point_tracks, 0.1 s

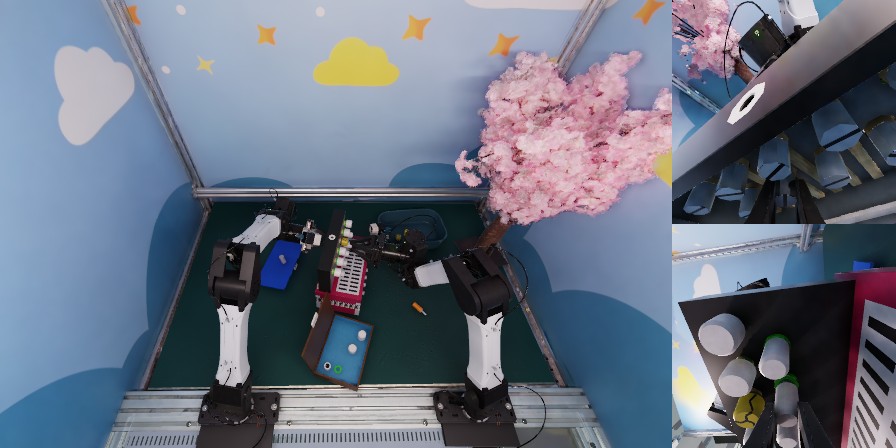R 54 67 917, -98 -18 12, -5 73 68, 18. L -12 53 917, 98 20 7, -20 98 -2, 15. Camera 903, 1 -65 -76
0: (391.8, 252.8, 0.902)
1: (354.0, 241.4, 0.904)
2: (352.9, 249.6, 0.929)
10: (294.3, 233.4, 0.909)
11: (331.1, 246.5, 0.917)
12: (333.4, 235.4, 0.918)

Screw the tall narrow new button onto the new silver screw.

0: (391.8, 252.9, 0.903)
1: (353.7, 243.3, 0.910)
2: (353.1, 247.7, 0.923)
10: (294.3, 233.4, 0.910)
11: (331.3, 245.5, 0.917)
12: (333.2, 236.4, 0.918)
